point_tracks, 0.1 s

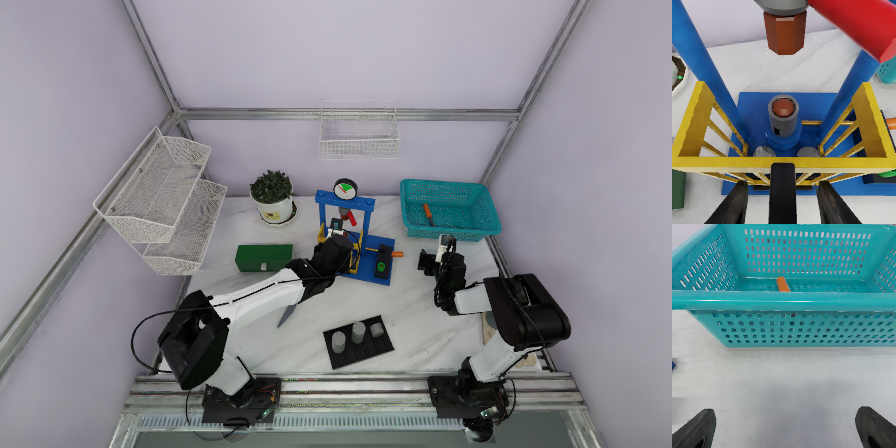R 349 102 950, 14 -46 88, 99 7 -12, 92. L 3 76 833, 18 -26 95, 98 17 -14, 44. Camera 869, 0 -63 -77
0: (444.2, 275.2, 0.845)
1: (420.3, 252.1, 0.956)
2: (453.8, 254.8, 0.943)
10: (328.8, 264.9, 0.719)
11: (347.3, 250.9, 0.828)
12: (326.6, 247.0, 0.837)

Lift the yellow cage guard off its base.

10: (328.8, 264.8, 0.720)
11: (347.3, 251.1, 0.830)
12: (327.0, 247.1, 0.839)
